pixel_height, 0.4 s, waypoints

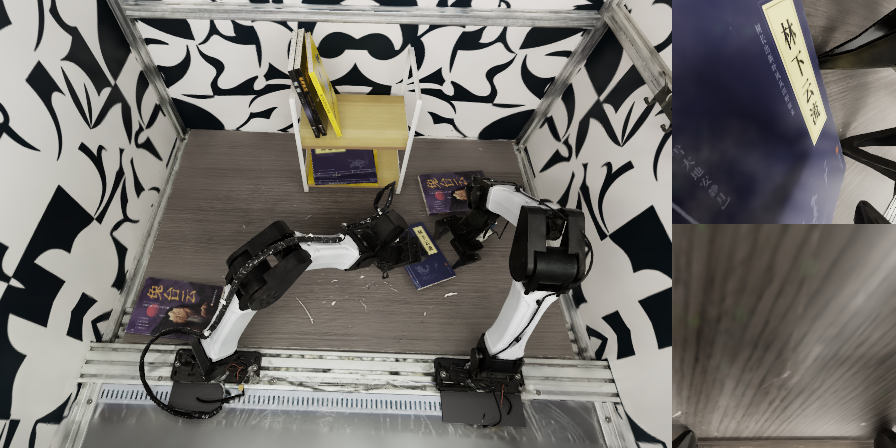R 323 890 434, -27 95 -12, 39 0 -92, 90. L 217 865 403, 72 67 17, 69 -72 -8, 71. Camera 904, 1 86 50, 100 -2 0

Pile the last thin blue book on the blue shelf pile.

R447255013496497500501 L413247069486461472462
